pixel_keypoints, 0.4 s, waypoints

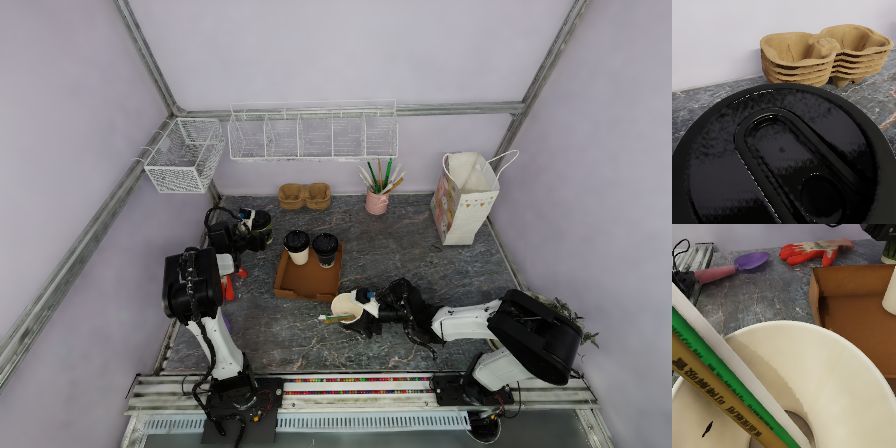R 41 260 795, -91 15 40, 17 -74 65, 77. L -277 19 993, 35 -44 83, 93 25 -26, 76. Camera 866, -2 -63 -77

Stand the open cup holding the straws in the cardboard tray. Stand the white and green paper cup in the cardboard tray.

R538601462495626463499582457 L399563376439545377419529388
